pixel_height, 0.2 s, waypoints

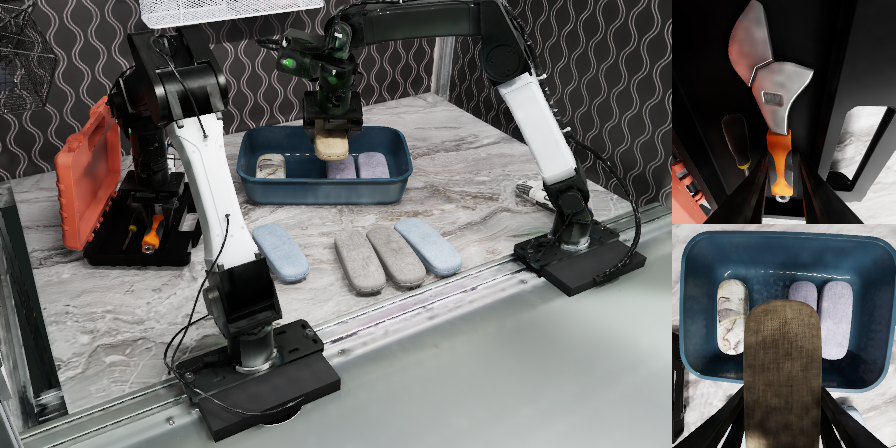R -5 520 1094, -7 92 39, 99 4 9, 61. L -319 639 977, -4 100 2, 100 4 1, 33. Camera 667, 1 55 84, 100 -1 0

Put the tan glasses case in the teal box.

R324140128500503495460 L154195075511501510499
